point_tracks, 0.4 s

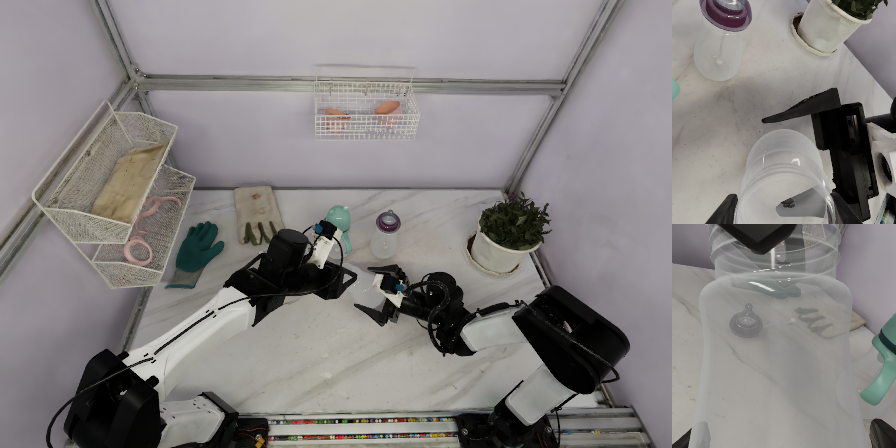R 73 153 846, -88 -23 41, 38 -87 33, 90. L 17 109 777, 72 3 69, 67 20 -71, 48. Camera 870, 2 -65 -76
0: (415.6, 304.2, 0.797)
1: (358.4, 309.9, 0.828)
2: (374.3, 267.4, 0.864)
10: (300.4, 277.8, 0.695)
11: (354.7, 278.6, 0.753)
12: (333.4, 269.2, 0.802)

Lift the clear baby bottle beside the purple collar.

0: (415.6, 304.5, 0.796)
1: (362.3, 300.1, 0.835)
2: (370.5, 277.8, 0.855)
10: (300.7, 275.8, 0.690)
11: (353.9, 275.5, 0.753)
12: (333.8, 267.0, 0.796)
